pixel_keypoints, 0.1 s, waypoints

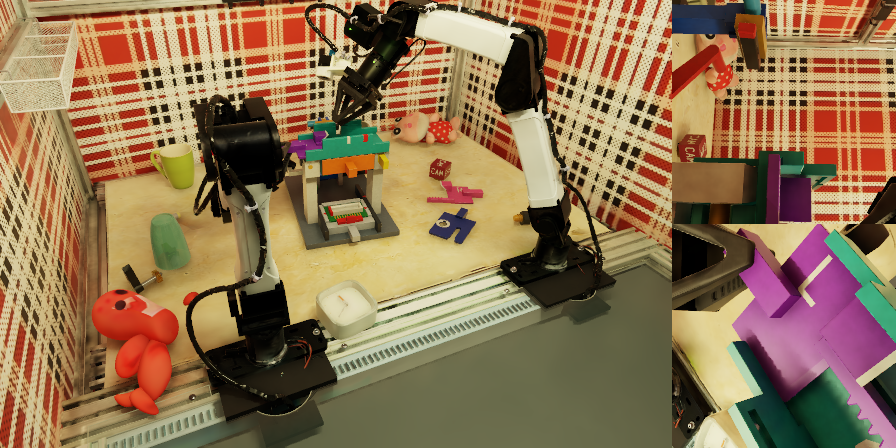R 10 -222 960, -59 78 20, 34 2 94, 29. L -107 -159 980, 49 -50 71, 1 -82 -58, 16. Camera 640, 0 -82 -58

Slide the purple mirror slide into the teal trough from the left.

R539270501502339503507346497 L419424502454383507455395497
